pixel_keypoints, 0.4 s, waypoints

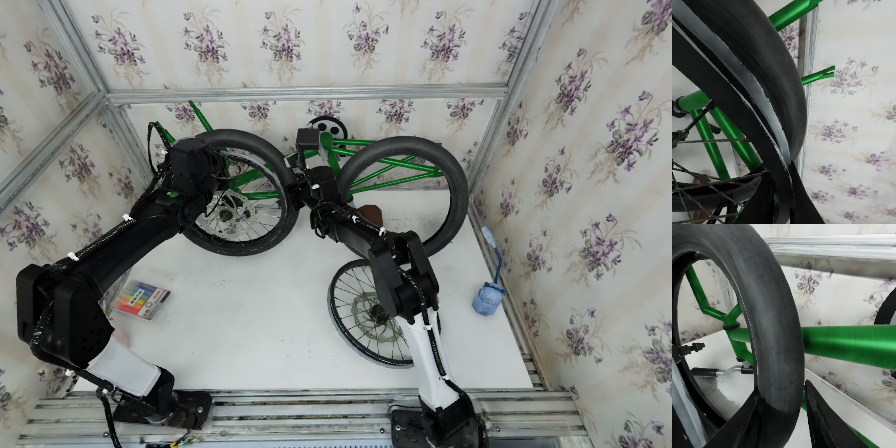R -124 -123 927, -58 -47 66, 79 -53 31, 41. L -289 -167 808, -8 -57 81, -1 -82 -58, 15. Camera 840, 0 -67 -74

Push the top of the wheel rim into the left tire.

R479461500453438507459432493 L372431520382390520384401510
